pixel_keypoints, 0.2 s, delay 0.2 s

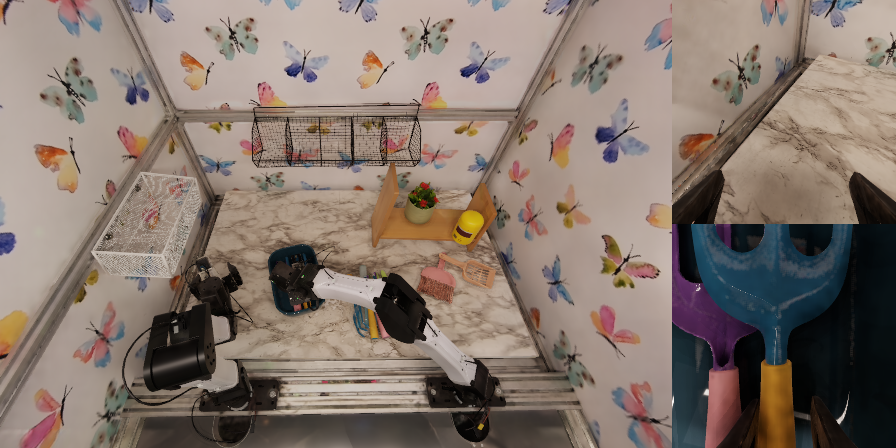R -103 224 936, -9 26 96, 95 -26 16, 36. L -384 154 894, -44 -48 76, 88 -38 28, 93. Camera 902, 0 -62 -79

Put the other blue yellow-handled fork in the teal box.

R467583424456587433476579437 L385610500398561500362583500
